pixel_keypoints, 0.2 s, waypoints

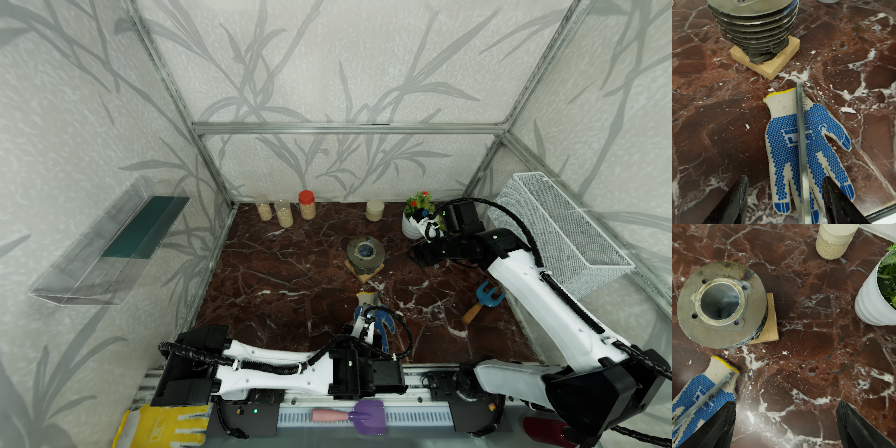R 249 77 675, -29 16 94, 86 -38 33, 70. L 73 288 619, 21 -15 97, 96 22 -17, 49. Camera 798, 0 -64 -77

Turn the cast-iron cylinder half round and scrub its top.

R612535500569550498593528502 L521701497539660496513648499
